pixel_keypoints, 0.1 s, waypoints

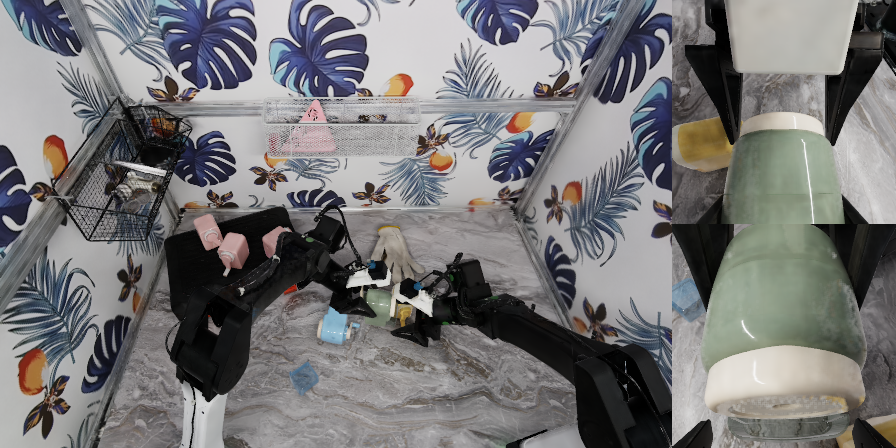R 146 214 826, -79 25 56, 24 -72 66, 81. L 82 176 808, 76 56 33, -23 71 -67, 56. Camera 872, 0 -67 -74

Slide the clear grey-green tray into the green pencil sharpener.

R626631485572669491576614486 L496575500534625517538605483
